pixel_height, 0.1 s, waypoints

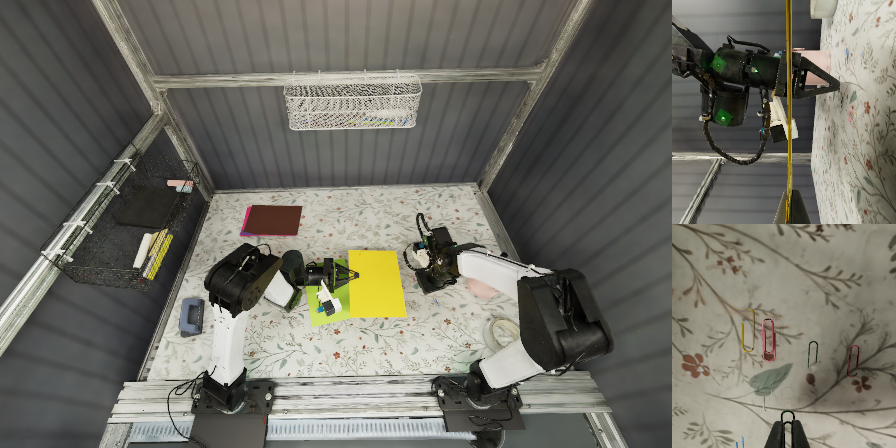R 257 788 367, -8 98 17, 95 2 31, 6. L 32 715 367, 100 1 0, -1 100 -2, 0. Camera 821, -2 79 62, 100 3 0

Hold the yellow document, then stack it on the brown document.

R426287017503504499496 L354276106500500500499
